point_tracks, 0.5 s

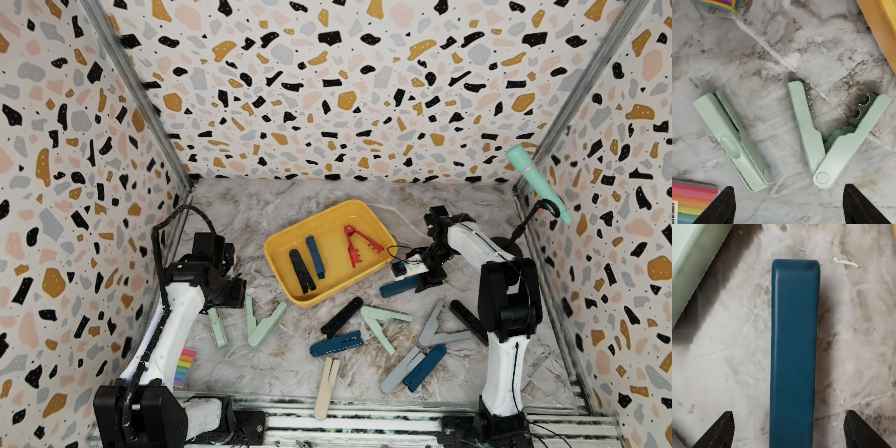R 223 159 1035, -35 64 69, -34 -77 54, 63. L -264 182 891, 1 35 94, 100 3 -2, 60. Camera 986, -1 -57 -82
0: (436.4, 255.5, 0.952)
1: (420.6, 292.3, 1.012)
2: (407.3, 267.4, 1.057)
10: (213.2, 288.6, 0.779)
11: (245.3, 298.1, 0.890)
12: (213.3, 297.0, 0.892)

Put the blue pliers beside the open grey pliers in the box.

0: (433.1, 257.0, 0.964)
1: (418.0, 293.5, 1.023)
2: (404.9, 268.7, 1.070)
10: (213.4, 288.7, 0.779)
11: (245.5, 298.1, 0.891)
12: (213.3, 297.0, 0.892)
